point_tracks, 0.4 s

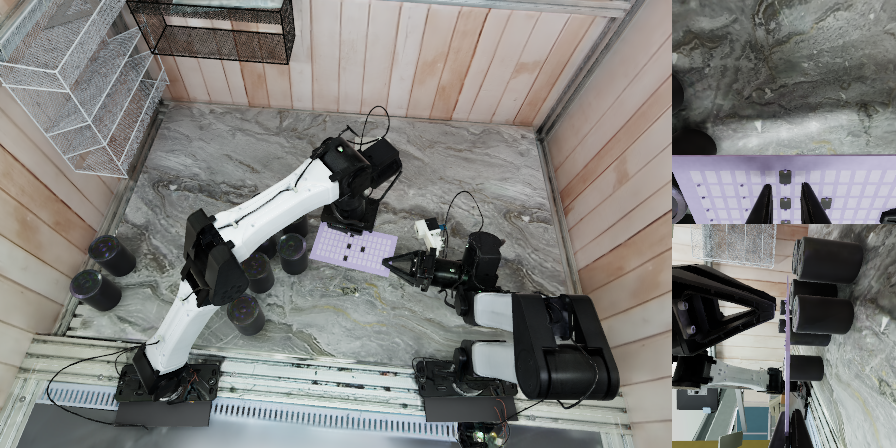R 108 80 815, -97 -17 18, 10 43 90, 1. L 34 11 827, 9 42 90, 96 21 -19, 18. Camera 871, 1 -49 -87
0: (447.7, 274.2, 0.793)
1: (388.5, 261.2, 0.805)
2: (388.2, 264.5, 0.824)
10: (349.0, 202.4, 0.719)
11: (361.0, 231.4, 0.824)
12: (343.6, 227.5, 0.831)

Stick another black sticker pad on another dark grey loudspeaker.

0: (447.7, 274.2, 0.793)
1: (388.5, 261.3, 0.806)
2: (388.2, 264.6, 0.824)
10: (349.0, 205.9, 0.732)
11: (361.1, 234.3, 0.836)
12: (343.3, 230.4, 0.844)
